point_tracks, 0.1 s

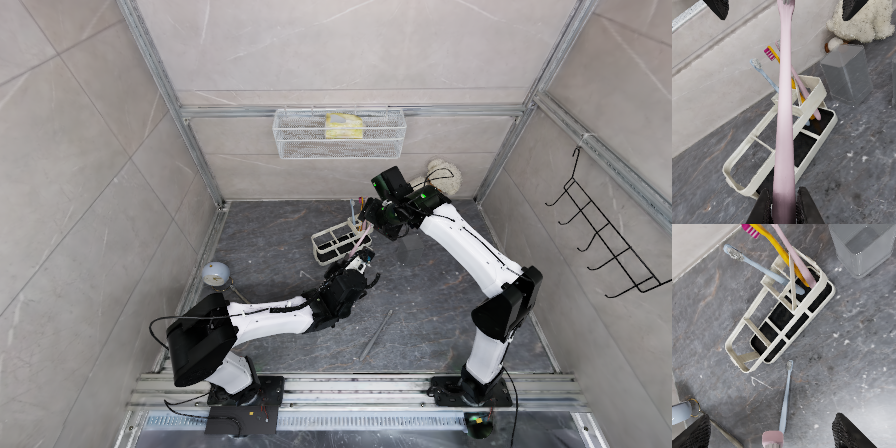R 106 -2 794, -28 17 95, 83 53 15, 74. L 39 102 801, 17 -53 83, 84 52 16, 13. Camera 877, -1 -65 -76
0: (391.6, 215.3, 0.681)
1: (359.1, 214.8, 0.787)
2: (385.2, 231.8, 0.801)
10: (343.4, 288.4, 0.702)
11: (353.9, 261.5, 0.804)
12: (344.7, 255.9, 0.799)

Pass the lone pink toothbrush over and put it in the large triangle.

0: (391.5, 215.4, 0.681)
1: (359.4, 215.2, 0.787)
2: (384.6, 231.5, 0.801)
10: (343.3, 288.2, 0.702)
11: (352.1, 260.4, 0.804)
12: (346.4, 257.0, 0.800)
